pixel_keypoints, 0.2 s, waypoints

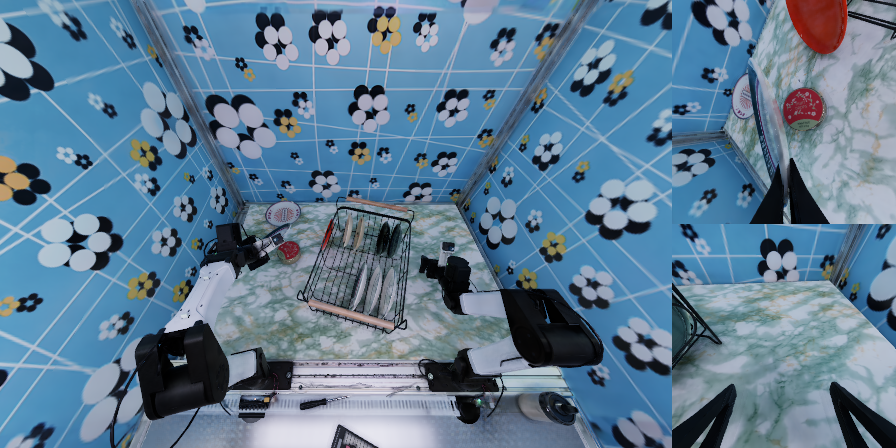R 396 141 832, 13 -37 92, 99 9 -10, 93. L -252 90 757, 22 -5 97, 46 89 -6, 6. Camera 798, 0 -64 -77

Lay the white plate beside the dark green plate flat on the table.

R609580500 L407541507427529507425523503
